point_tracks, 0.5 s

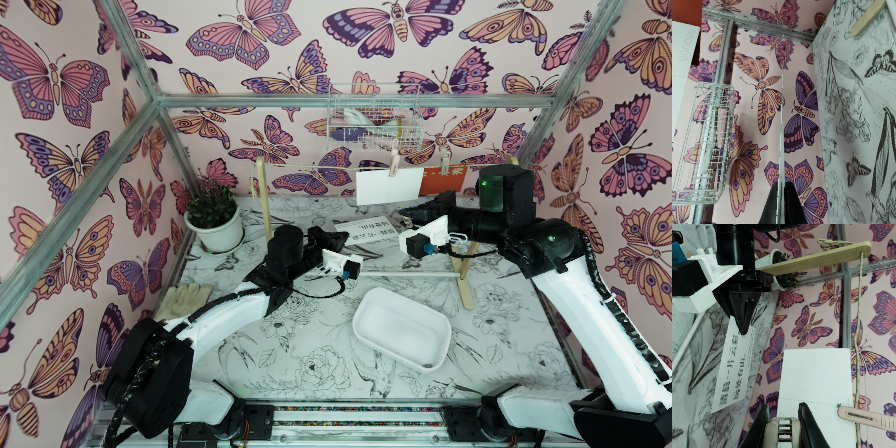R 140 -13 617, -76 -12 64, -19 -90 -39, 18. L 20 30 772, 72 -39 57, 0 83 56, 1. Camera 865, 0 -65 -76
0: (468.7, 224.4, 0.540)
1: (407.3, 226.1, 0.625)
2: (405.3, 208.4, 0.610)
10: (306.4, 257.8, 0.703)
11: (344.0, 239.5, 0.777)
12: (344.1, 232.7, 0.766)

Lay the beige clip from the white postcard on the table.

0: (476.5, 235.9, 0.553)
1: (418.1, 236.9, 0.644)
2: (415.4, 221.9, 0.632)
10: (320.4, 274.2, 0.694)
11: (360.3, 264.1, 0.767)
12: (362.8, 258.5, 0.755)
